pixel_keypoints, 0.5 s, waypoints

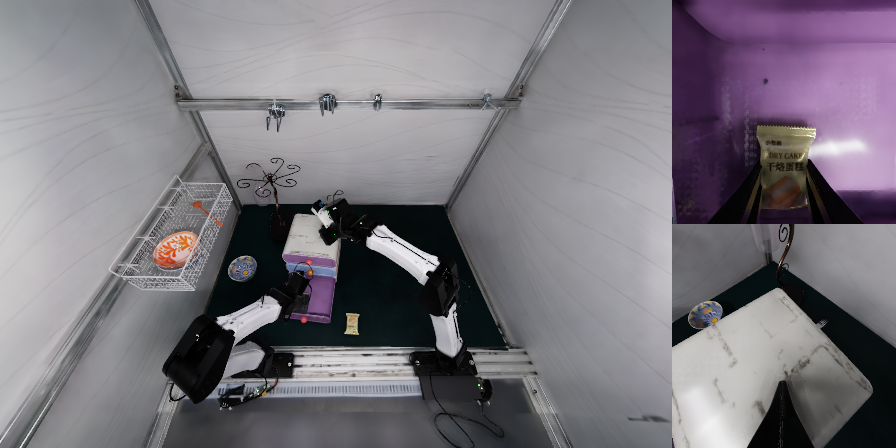R -49 25 838, -53 4 85, 69 -55 46, 0. L -148 311 885, 5 30 95, 99 12 -9, 37. Camera 903, 0 -64 -77

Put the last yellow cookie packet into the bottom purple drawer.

R503510509485514509489510509 L454620481470618485452614485
